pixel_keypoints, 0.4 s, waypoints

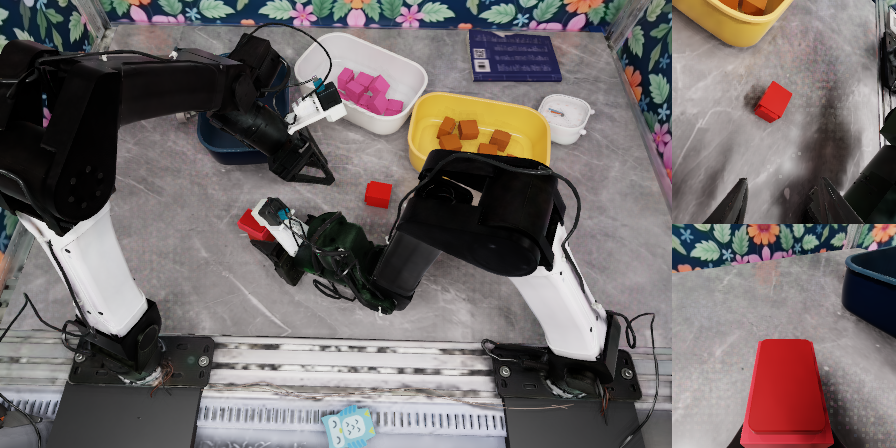R -121 20 757, -82 -26 51, 50 -76 41, 32. L -21 -87 728, 73 45 52, 20 58 -79, 52. Camera 693, 0 -48 -88

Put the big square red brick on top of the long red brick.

R486550500421534502436503498 L442353521504431516508387492
